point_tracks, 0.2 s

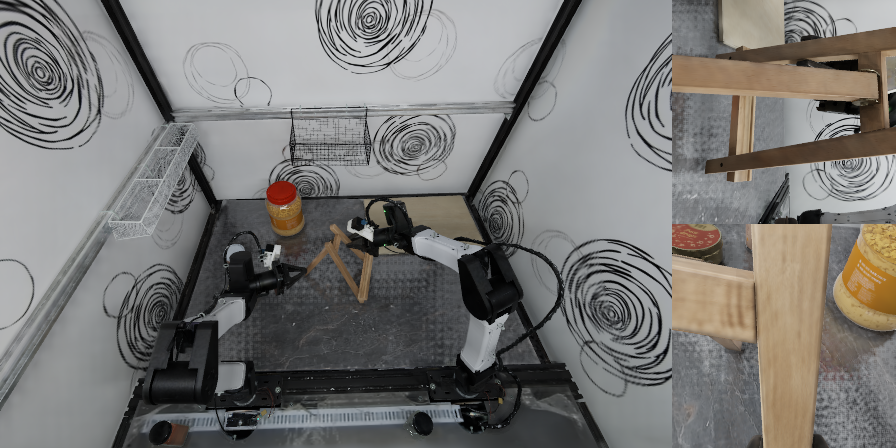R 48 60 911, -87 17 47, 11 -85 51, 18. L -101 143 837, 89 -18 41, 22 -62 -75, 0. Camera 895, -1 -64 -77
0: (385.1, 236.9, 0.855)
1: (349.9, 247.4, 0.901)
2: (351.0, 237.1, 0.921)
10: (262.9, 282.1, 0.788)
11: (303.1, 269.8, 0.829)
12: (302.3, 273.1, 0.844)

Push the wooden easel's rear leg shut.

0: (400.2, 250.8, 0.795)
1: (363.8, 255.5, 0.862)
2: (365.3, 250.1, 0.872)
